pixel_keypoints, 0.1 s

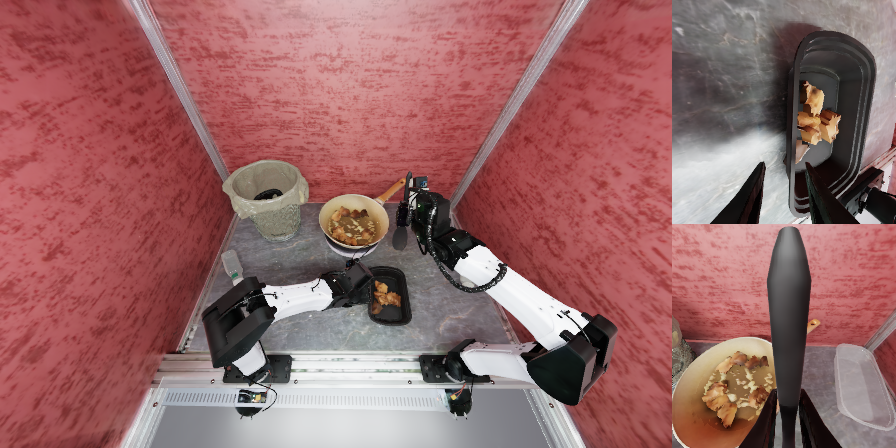R 225 -66 665, -3 -51 86, 100 -4 1, 17. L 98 258 737, 47 35 81, 88 -28 -38, 33. Camera 798, 1 -63 -77

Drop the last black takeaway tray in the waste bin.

R583498500566470500571470500 L516602518536603516525605512
